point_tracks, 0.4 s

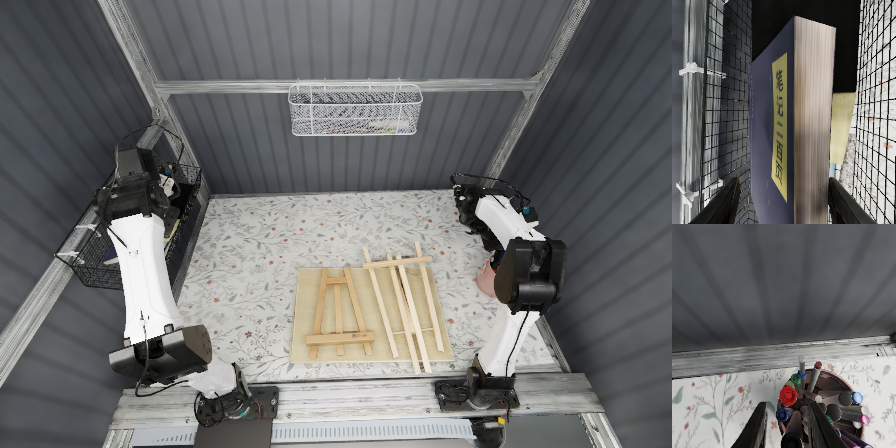R 505 55 851, 81 42 41, -8 77 -63, 28. L -436 -8 670, -57 15 81, 79 35 50, 58. Camera 876, -1 -64 -77
0: (484.2, 225.6, 0.802)
1: (506.5, 236.3, 0.866)
2: (511.3, 249.5, 0.836)
10: (149.1, 210.9, 0.573)
11: (164.8, 226.4, 0.689)
12: (127.0, 214.4, 0.651)

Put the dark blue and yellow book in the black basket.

0: (484.2, 225.6, 0.802)
1: (506.5, 236.3, 0.866)
2: (511.3, 249.4, 0.836)
10: (149.7, 211.4, 0.562)
11: (169.7, 229.2, 0.680)
12: (131.7, 218.1, 0.646)
